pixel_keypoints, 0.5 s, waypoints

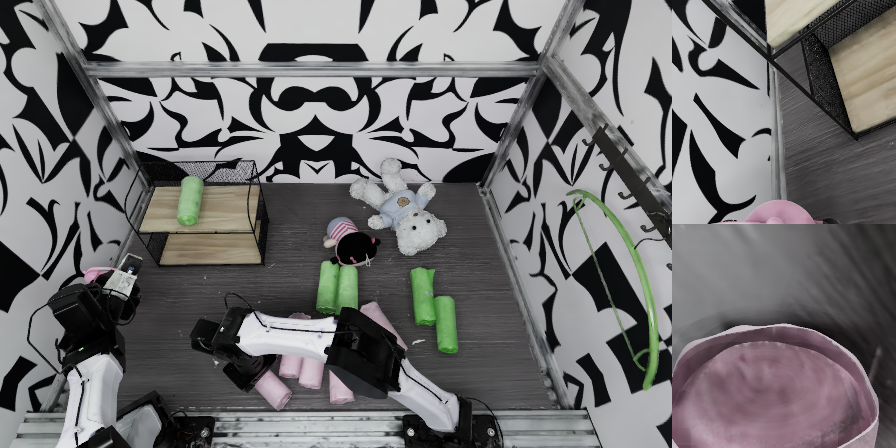R -183 348 841, 0 63 78, 64 -60 48, 38. L -493 122 830, -24 -49 84, 77 44 47, 34. Camera 899, 2 -62 -79

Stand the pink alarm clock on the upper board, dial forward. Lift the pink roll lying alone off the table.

R415658419416694440425686419 L287575426303531429294526447
